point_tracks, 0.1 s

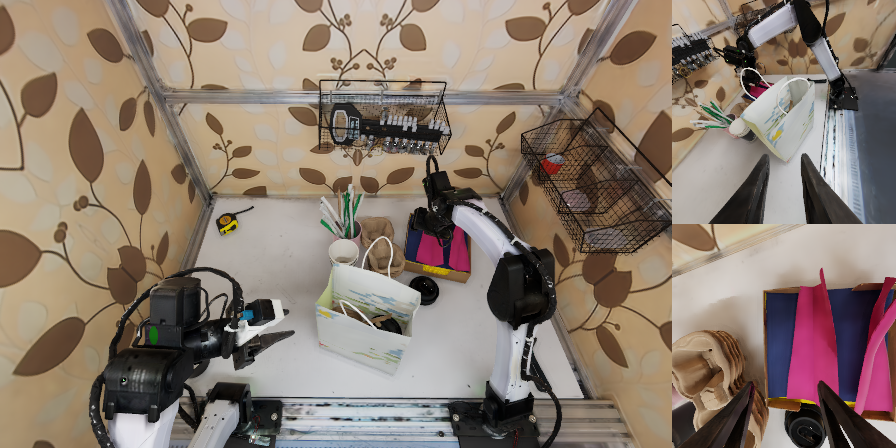R 273 19 970, -2 29 96, 96 27 -6, 63. L -93 178 564, 83 -1 56, 31 84 -45, 30. Camera 893, 0 -63 -77
0: (438.1, 218.1, 0.856)
1: (411.9, 226.5, 0.973)
2: (438.5, 233.9, 0.968)
10: (213.3, 338.5, 0.497)
11: (287.3, 338.1, 0.553)
12: (280.6, 310.6, 0.575)

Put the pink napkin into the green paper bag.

0: (438.2, 219.0, 0.858)
1: (411.7, 227.3, 0.976)
2: (439.4, 235.0, 0.970)
10: (213.2, 338.8, 0.496)
11: (287.2, 338.2, 0.552)
12: (280.5, 310.8, 0.575)
